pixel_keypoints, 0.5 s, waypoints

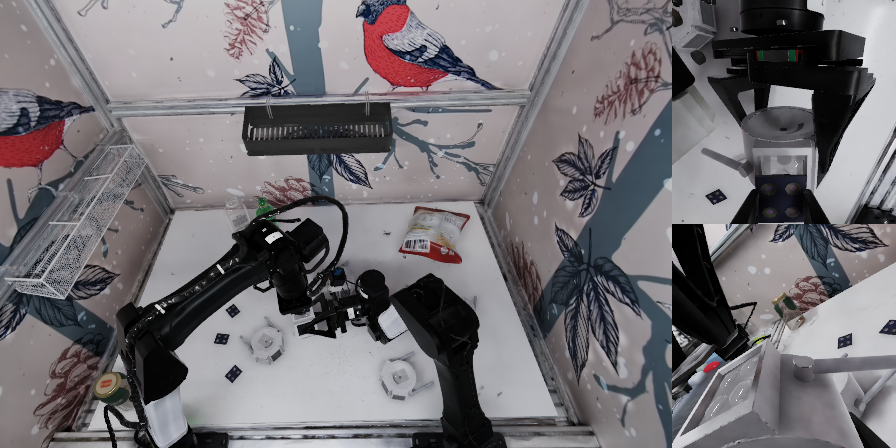R -73 235 816, -96 22 -14, -19 -21 96, 78. L -81 186 762, 13 63 77, 24 73 -64, 28. Camera 895, -3 -65 -76

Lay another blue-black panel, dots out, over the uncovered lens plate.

R517625500471658507468632493 L451589517466639516463616511
